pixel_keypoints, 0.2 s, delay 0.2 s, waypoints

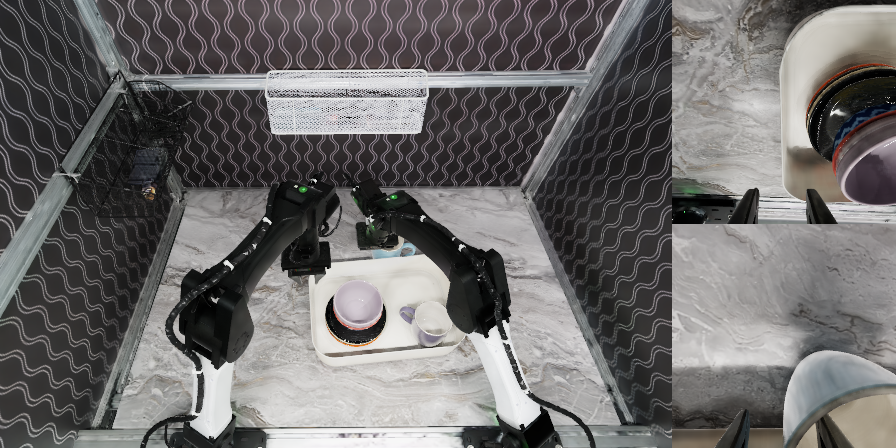R 98 53 997, -6 34 94, 100 -6 8, 41. L -63 124 827, 0 70 72, 100 -6 6, 31. Camera 894, 0 -62 -78

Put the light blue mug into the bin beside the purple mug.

R543509509523531507548530508 L469529501485581500460583500
